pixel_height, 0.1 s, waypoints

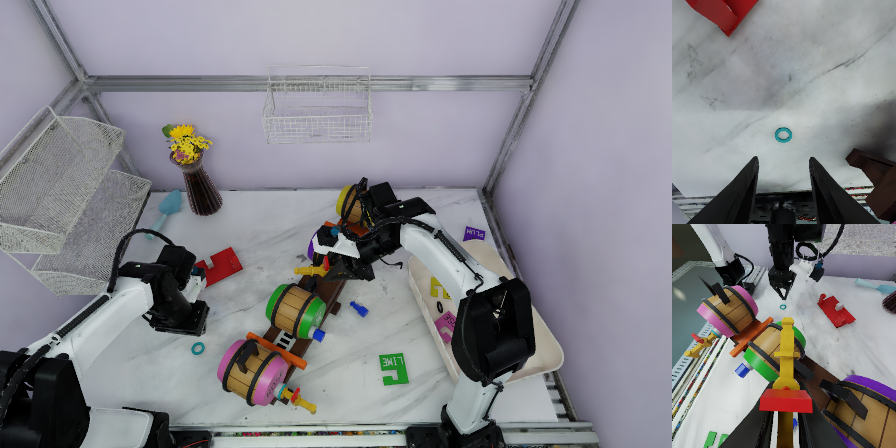R -18 668 420, -79 59 -15, -18 1 98, 19. L -332 800 353, 0 100 6, 99 1 -11, 51. Camera 884, 0 77 64, 100 0 0

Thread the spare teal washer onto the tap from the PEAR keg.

R328272215500501499481 L191337068494501499501
